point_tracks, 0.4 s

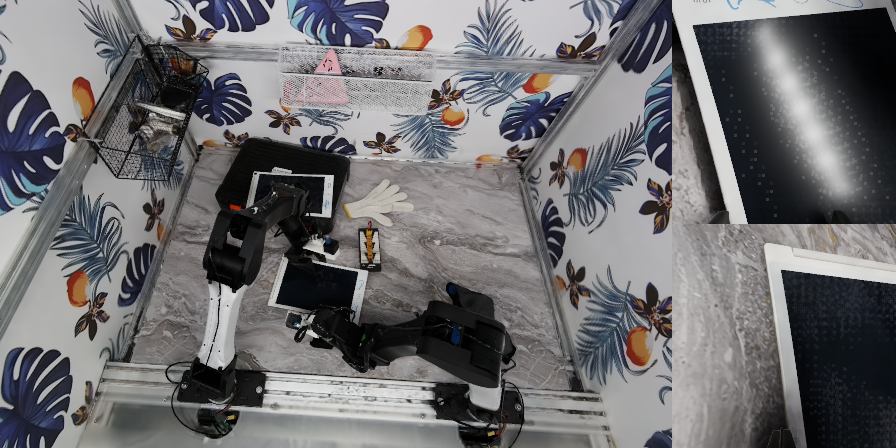R -68 247 938, -58 -12 81, 31 -95 8, 0. L -53 119 997, 44 78 45, -49 63 -60, 51. Camera 944, 1 -52 -85
0: (336.4, 333.2, 0.841)
1: (309.2, 320.2, 0.937)
2: (311.6, 313.0, 0.939)
10: (296.4, 233.5, 0.943)
11: (310.5, 274.9, 0.976)
12: (323.6, 257.3, 1.019)

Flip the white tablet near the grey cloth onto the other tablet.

0: (341.6, 332.4, 0.854)
1: (318.0, 319.7, 0.956)
2: (320.3, 312.6, 0.958)
10: (288.7, 243.5, 0.878)
11: (309.4, 286.4, 0.905)
12: (317.6, 267.2, 0.957)
